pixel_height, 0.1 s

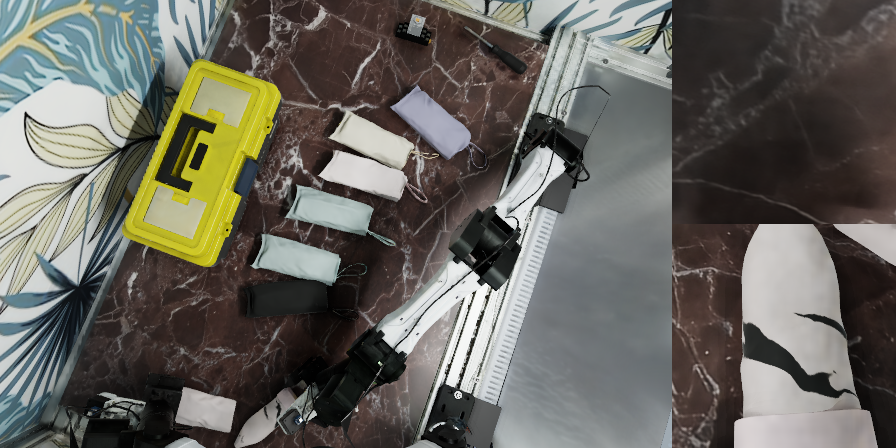R -75 886 -251, -64 62 -46, -58 0 81, 71. L -353 880 -249, -35 93 9, 25 0 97, 85. Camera 909, 0 99 11, 100 0 0

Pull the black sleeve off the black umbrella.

R300403065501502499503 L168404095500495502509
